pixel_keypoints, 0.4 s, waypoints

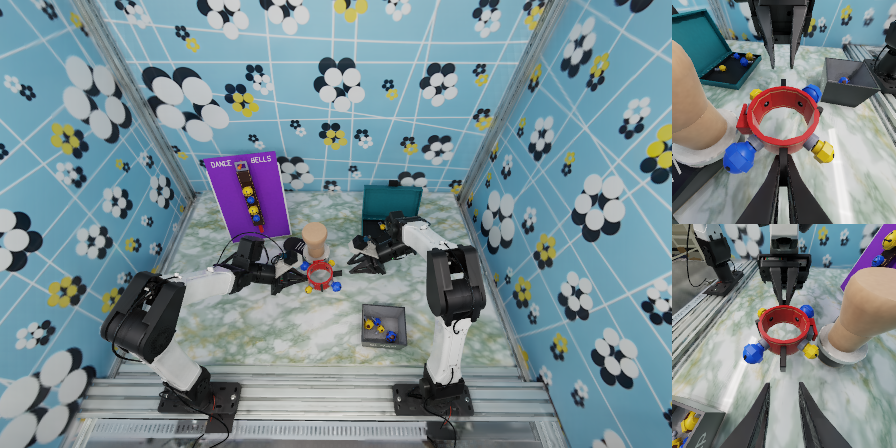R 50 131 867, -85 43 29, -16 -76 63, 29. L -105 167 871, 87 20 45, 16 76 -63, 8. Camera 880, 0 -63 -78

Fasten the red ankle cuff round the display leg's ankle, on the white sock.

R542545509508576516507560508 L428574500466585503466577497
